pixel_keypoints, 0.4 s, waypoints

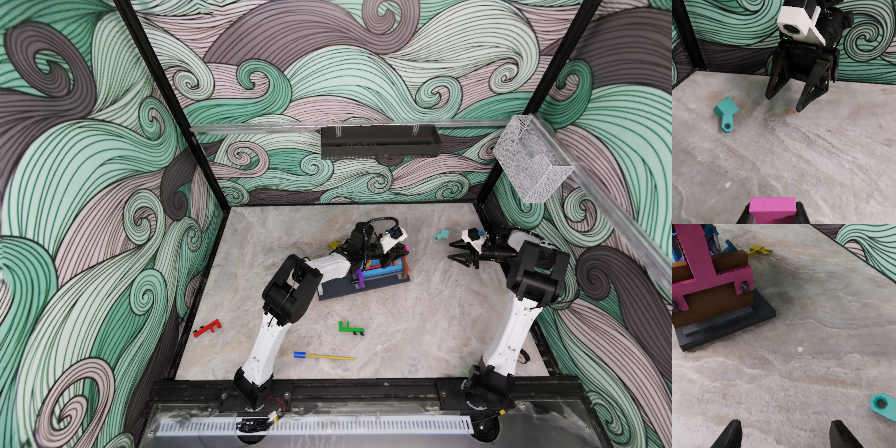R 418 97 979, -87 0 49, 32 -75 57, 49. L 231 88 920, 95 -1 30, 20 76 -62, 21. Camera 905, -2 -64 -77

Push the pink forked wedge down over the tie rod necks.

R653543500614554497616527503 L536542500571552496564531512
